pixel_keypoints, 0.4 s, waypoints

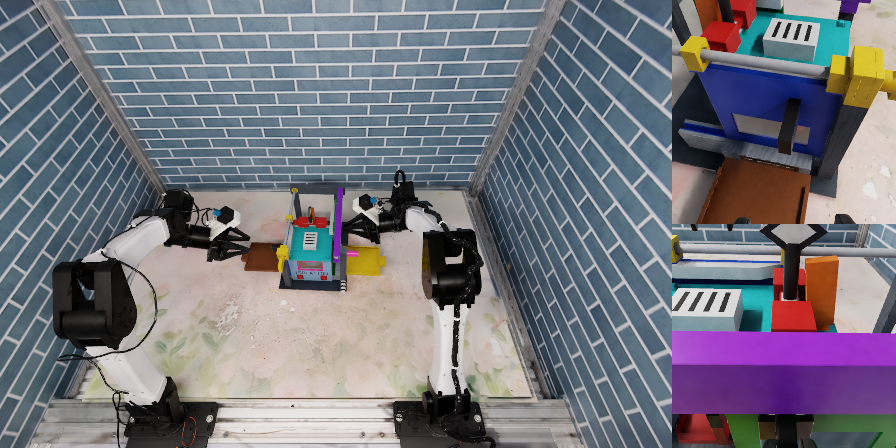R 35 10 938, -96 13 25, 5 -80 60, 12. L -244 54 868, 87 18 46, 17 76 -62, 40. Camera 875, -2 -63 -78

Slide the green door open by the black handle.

R554493525514508523514495524 L362519500410545497410515503
